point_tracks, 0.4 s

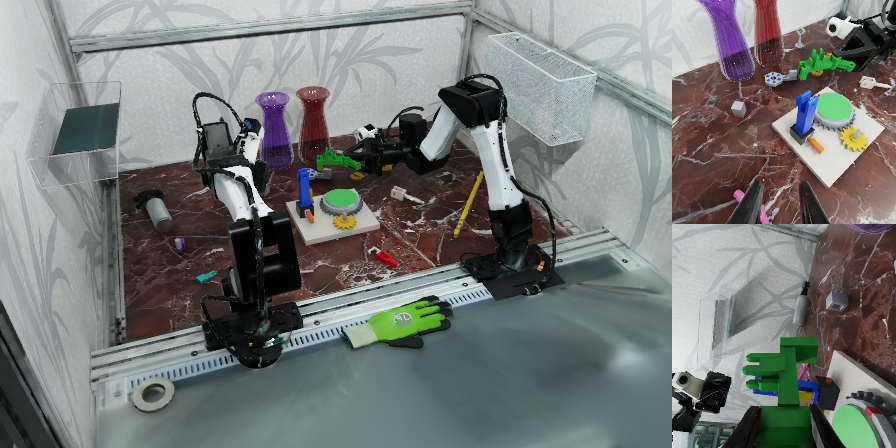R 32 -175 1471, -99 11 -6, 2 65 76, 32. L -170 -114 1229, 29 -12 95, 95 19 -26, 26. Camera 861, 0 -80 -60
0: (392.2, 153.8, 1.478)
1: (347.8, 151.1, 1.451)
2: (348.0, 165.5, 1.490)
10: (235.0, 174.7, 1.115)
11: (269.2, 174.6, 1.223)
12: (250.6, 171.1, 1.235)

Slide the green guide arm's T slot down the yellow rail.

0: (387.4, 153.0, 1.465)
1: (346.0, 159.1, 1.423)
2: (345.9, 165.6, 1.436)
10: (235.1, 174.8, 1.115)
11: (269.5, 174.8, 1.223)
12: (250.6, 171.2, 1.235)
